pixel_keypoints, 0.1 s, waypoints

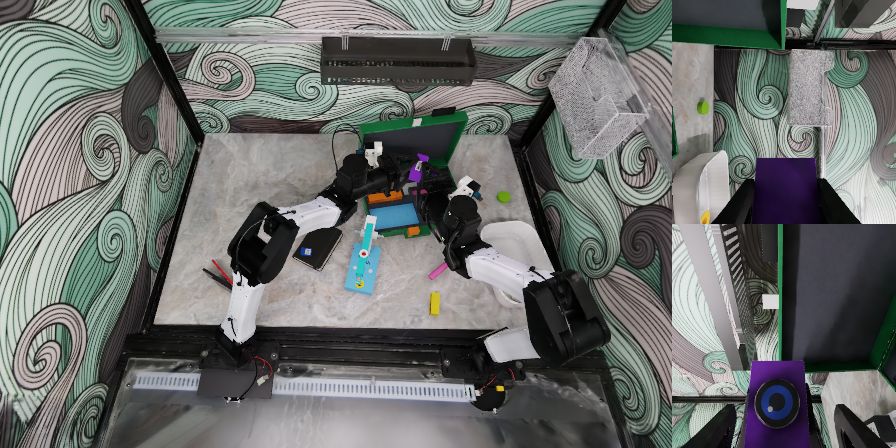R 221 -123 900, -25 -82 52, 3 53 85, 68. L 198 -150 912, 91 -37 19, -2 -51 -86, 40. Camera 956, -1 -51 -86

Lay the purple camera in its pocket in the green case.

R607483498590407493583444501 L535437500579403506575422494
